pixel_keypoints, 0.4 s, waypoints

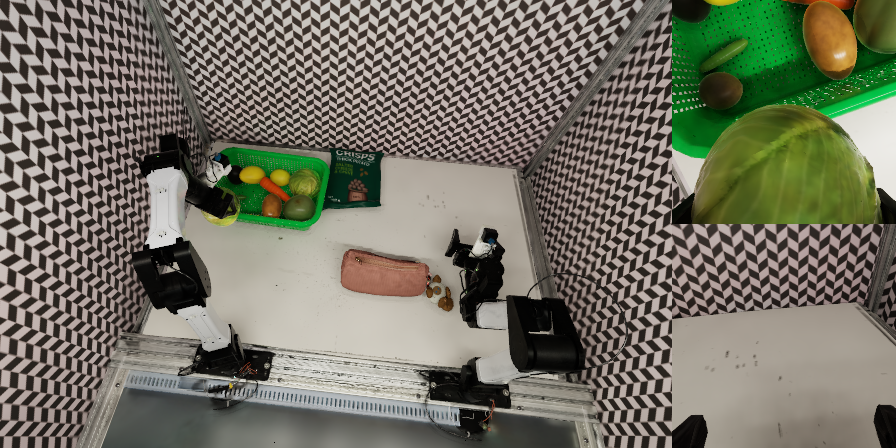R 384 36 988, 18 -75 64, 98 19 -6, 93. L -319 -53 943, 18 25 95, 89 38 -26, 89. Camera 978, 2 -51 -86

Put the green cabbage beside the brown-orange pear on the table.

R639572500 L343509499380536501360520493
